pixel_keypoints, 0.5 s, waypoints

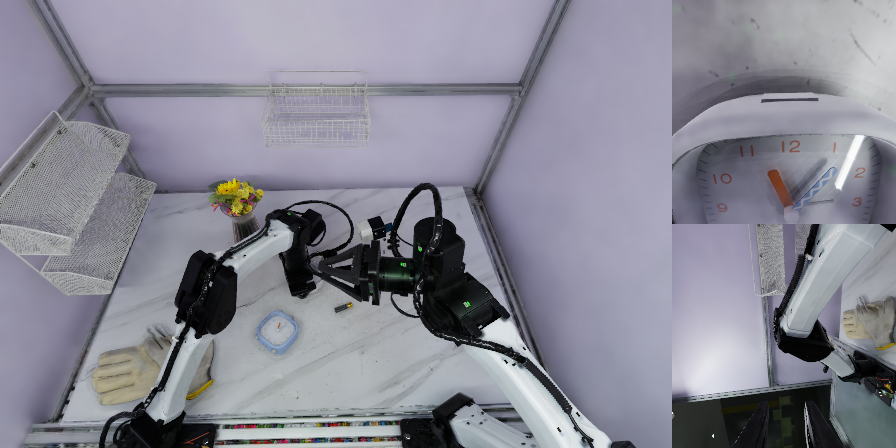R -14 79 594, -98 -3 21, 14 66 74, 23. L -107 161 988, -3 64 77, 34 73 -60, 94. Camera 889, 1 -63 -78

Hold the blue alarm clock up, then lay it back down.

R567574533494575510500592532 L453540467461607466450552473
